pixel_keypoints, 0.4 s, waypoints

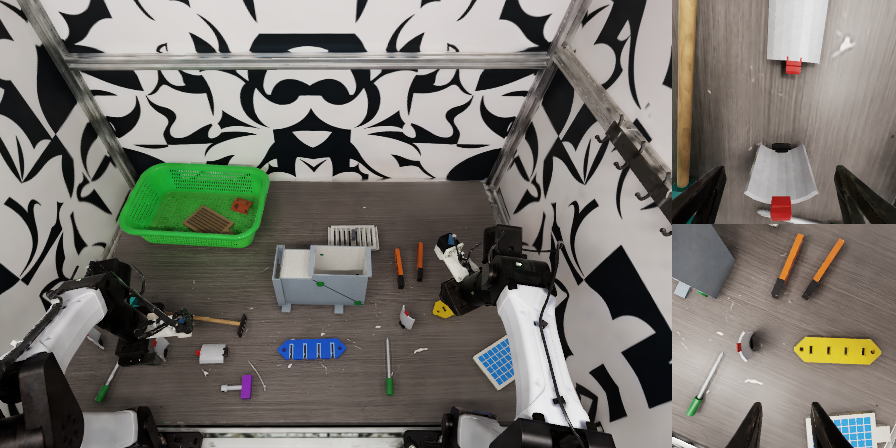R 240 146 789, -19 26 95, 90 -33 27, 32. L -393 265 837, 16 59 79, 10 78 -61, 78. Camera 884, 1 -62 -79

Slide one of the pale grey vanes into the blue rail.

R646595499605609501623597499 L292647500321710502328649497
